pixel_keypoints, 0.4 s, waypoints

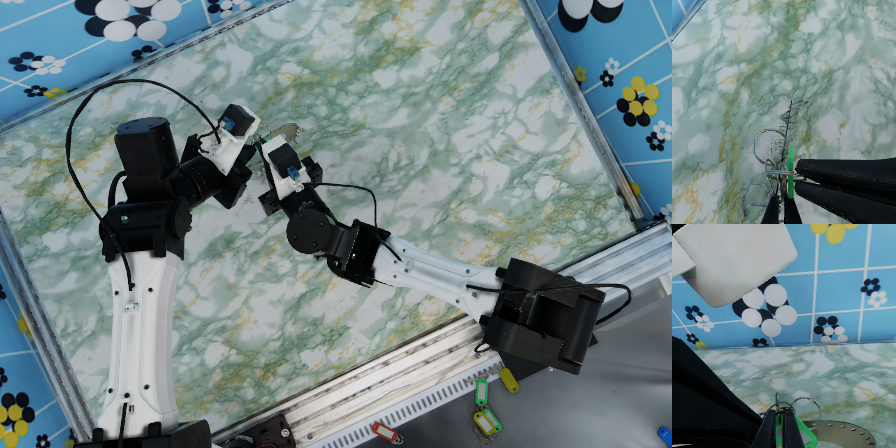R -112 -116 650, -56 -81 19, 83 -53 18, 3. L -140 -113 666, 47 -48 74, 75 66 -5, 3. Camera 815, 0 -4 -100

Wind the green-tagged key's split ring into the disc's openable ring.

R475474493425391499435382501 L357440499416400499407389499
